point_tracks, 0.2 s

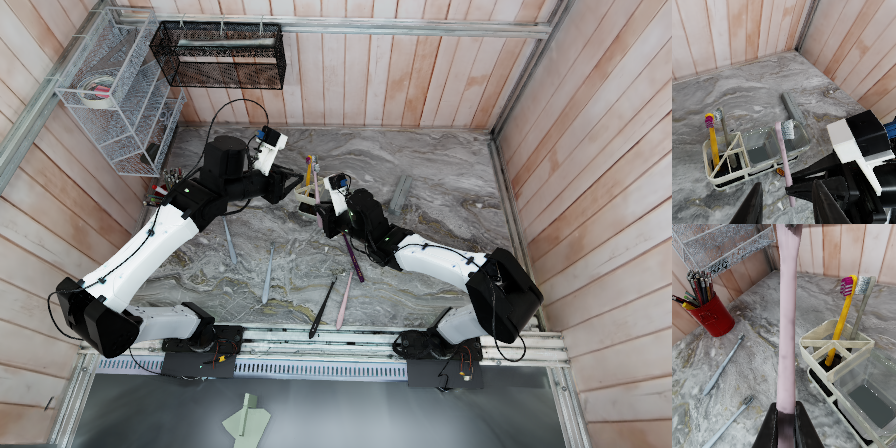R -39 -44 916, -67 -38 64, 74 -41 54, 12. L -96 -109 819, 71 -23 66, 69 44 -58, 34. Camera 961, 0 -50 -87
0: (353.8, 224.7, 0.839)
1: (315.8, 209.2, 0.907)
2: (325.3, 204.4, 0.924)
10: (247.3, 184.5, 0.739)
11: (300.9, 180.3, 0.803)
12: (286.3, 171.7, 0.834)

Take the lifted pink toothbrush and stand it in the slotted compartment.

0: (352.1, 220.3, 0.824)
1: (314.5, 200.9, 0.888)
2: (320.6, 197.9, 0.899)
10: (247.3, 184.5, 0.739)
11: (301.0, 180.4, 0.803)
12: (286.2, 171.7, 0.835)
